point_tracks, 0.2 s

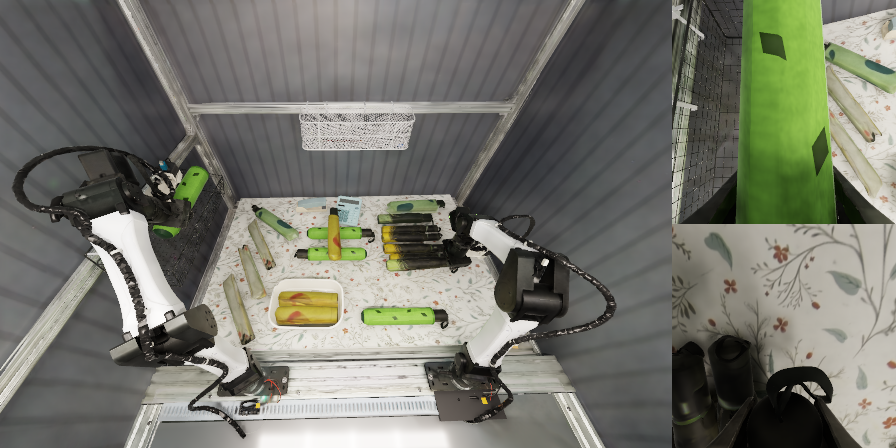R 432 147 822, 14 61 78, 3 79 -62, 40. L -424 -30 579, -19 1 98, 97 15 19, 54. Camera 795, -1 -63 -77
0: (459.7, 246.0, 0.728)
1: (447.2, 255.9, 0.841)
2: (452.7, 270.0, 0.804)
10: (147.7, 209.4, 0.461)
11: (192.4, 215.1, 0.586)
12: (161.7, 210.7, 0.572)

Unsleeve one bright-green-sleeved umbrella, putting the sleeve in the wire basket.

0: (457.6, 250.7, 0.741)
1: (447.9, 265.3, 0.839)
2: (449.7, 270.0, 0.826)
10: (151.0, 218.7, 0.490)
11: (184.6, 221.2, 0.611)
12: (171.2, 219.3, 0.604)
